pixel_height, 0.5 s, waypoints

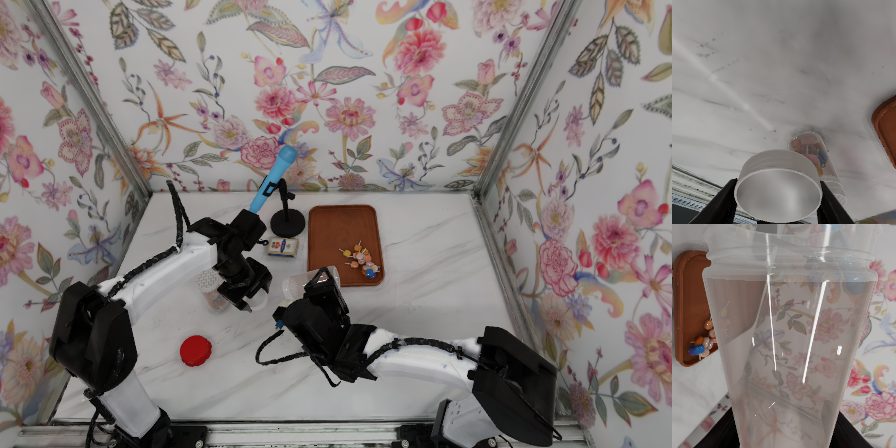R -16 685 413, -1 27 96, -33 -91 26, 54. L -184 761 411, 19 98 0, 59 -11 80, 55. Camera 894, 0 76 64, 100 0 0

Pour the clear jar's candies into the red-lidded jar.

R284277194507514627482 L195283184500511521485
